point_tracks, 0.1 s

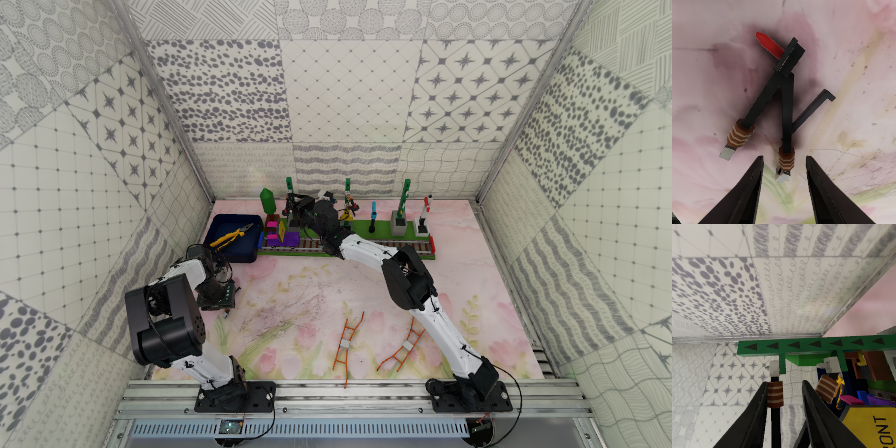R -149 -82 958, -66 -57 48, 0 64 77, 36. L -350 259 896, 3 60 80, 100 -9 3, 44. Camera 878, 0 -64 -76
0: (314.4, 219.9, 0.900)
1: (291.1, 193.9, 0.936)
2: (293.1, 205.7, 0.980)
10: (211.1, 290.1, 0.800)
11: (235.7, 304.8, 0.897)
12: (215.2, 306.8, 0.895)

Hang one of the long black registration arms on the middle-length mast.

0: (318.0, 218.6, 0.886)
1: (294.2, 192.5, 0.923)
2: (296.2, 204.6, 0.966)
10: (212.2, 291.6, 0.806)
11: (236.9, 306.6, 0.901)
12: (216.5, 308.4, 0.900)
